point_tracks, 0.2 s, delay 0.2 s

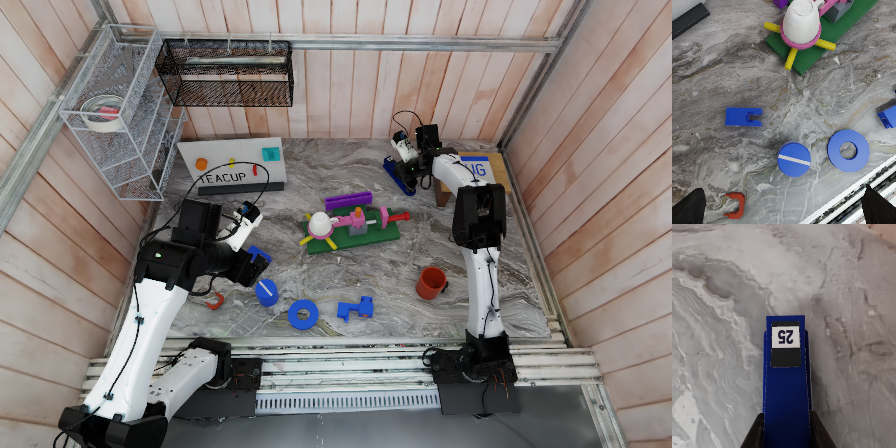R 207 -170 1196, -32 0 95, 86 -42 29, 27. L -193 66 803, 30 4 95, 83 47 -28, 94. Camera 950, 2 -54 -84
0: (419.9, 165.6, 1.082)
1: (394.2, 174.0, 1.189)
2: (405.9, 168.6, 1.203)
10: (212.6, 256.8, 0.688)
11: (267.3, 267.8, 0.786)
12: (227.0, 241.6, 0.819)

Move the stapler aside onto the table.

0: (419.5, 167.5, 1.090)
1: (397.3, 174.8, 1.201)
2: (402.3, 172.4, 1.206)
10: (212.6, 256.9, 0.688)
11: (267.4, 267.8, 0.787)
12: (227.0, 241.7, 0.819)
